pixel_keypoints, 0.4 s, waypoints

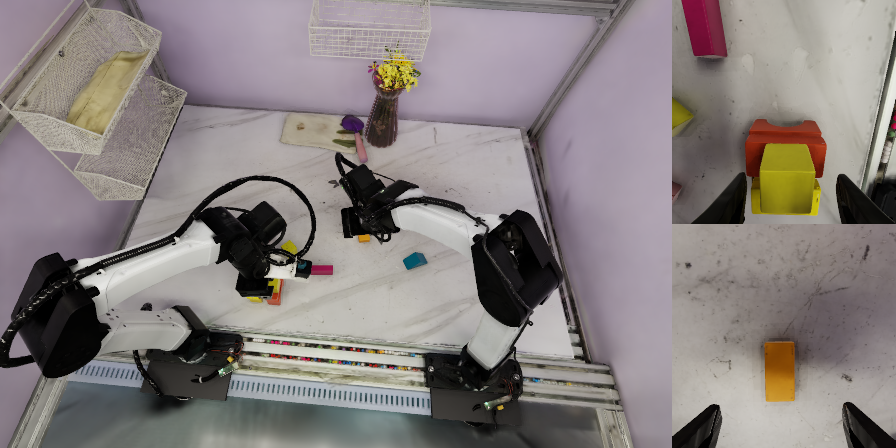R 75 1 878, -5 13 99, 99 -10 7, 81. L -149 132 795, 17 52 84, -7 86 -51, 53. Camera 832, 2 -50 -87

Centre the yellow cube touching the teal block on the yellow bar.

R538490500509504500551497500 L427499457446560471435514470
